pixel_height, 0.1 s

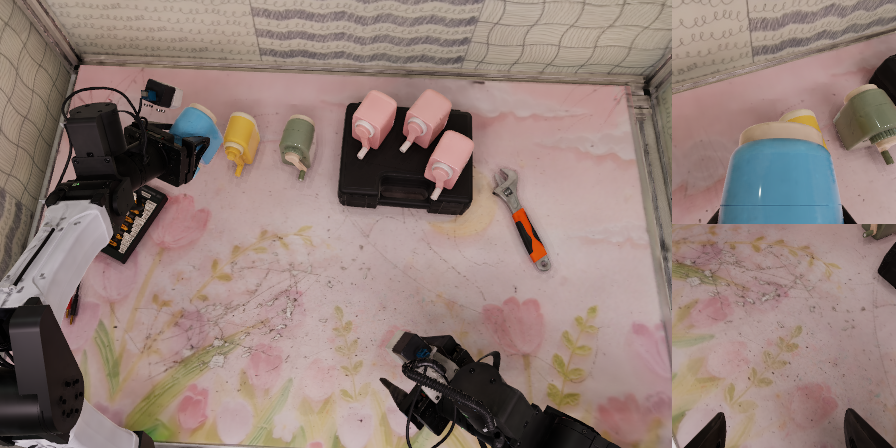R 95 764 82, -60 64 48, 62 -1 78, 69. L -237 761 436, 39 58 71, 89 -7 -44, 56. Camera 911, 0 94 35, 100 0 0

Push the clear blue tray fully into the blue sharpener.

R404363148501501500501 L164116149507475506459
